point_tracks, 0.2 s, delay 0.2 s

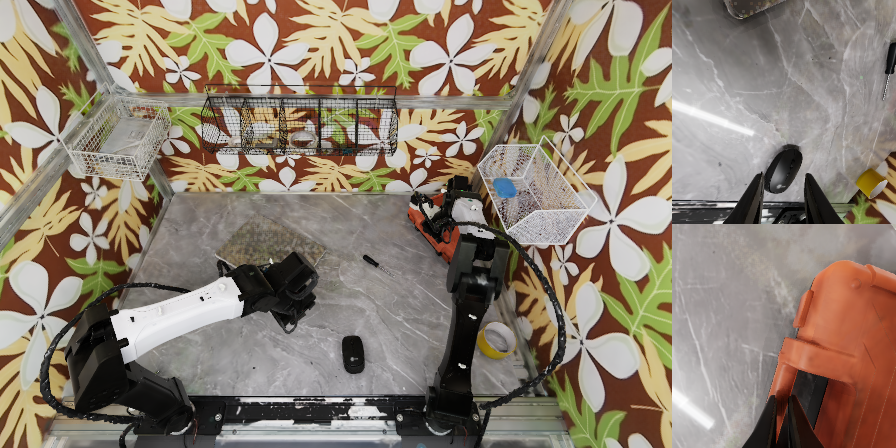R 302 16 1053, -20 29 93, 73 -59 34, 9. L -75 211 797, 33 39 86, 72 -69 4, 30. Camera 882, 1 -63 -78
0: (446.1, 217.7, 0.941)
1: (424.2, 231.6, 1.048)
2: (429.7, 226.3, 1.058)
10: (283.8, 299.3, 0.694)
11: (313.5, 301.0, 0.798)
12: (299.0, 315.2, 0.796)

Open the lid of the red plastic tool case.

0: (446.1, 217.7, 0.941)
1: (424.4, 231.4, 1.048)
2: (429.5, 226.6, 1.057)
10: (302.3, 307.2, 0.694)
11: (337.6, 307.0, 0.797)
12: (302.4, 330.3, 0.794)
